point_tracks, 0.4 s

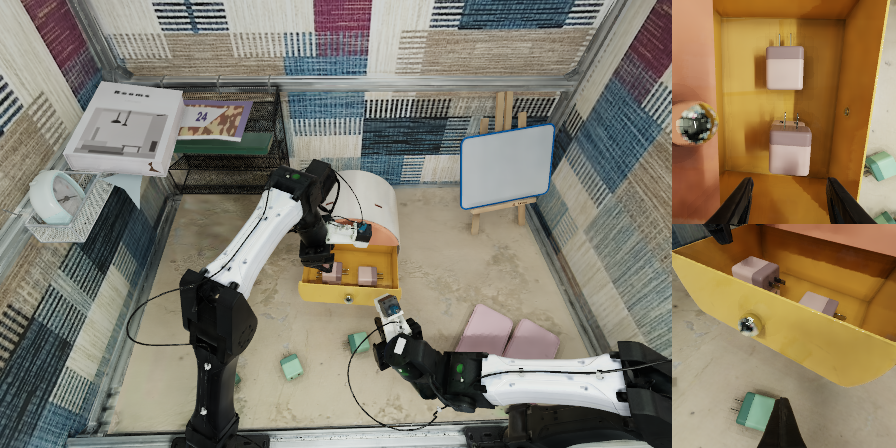R 92 213 793, -39 -33 86, 90 -35 27, 0. L -17 75 827, 28 59 75, -3 79 -61, 53. Camera 885, 0 -63 -77
0: (410.2, 359.0, 0.690)
1: (375.0, 324.8, 0.790)
2: (383.0, 320.9, 0.796)
10: (310.2, 225.9, 0.737)
11: (327.4, 271.6, 0.805)
12: (328.9, 244.2, 0.849)

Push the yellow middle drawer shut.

0: (402.5, 333.9, 0.703)
1: (366.8, 303.3, 0.800)
2: (374.6, 299.5, 0.806)
10: (307.2, 227.1, 0.703)
11: (326.9, 276.3, 0.771)
12: (315.1, 242.1, 0.827)
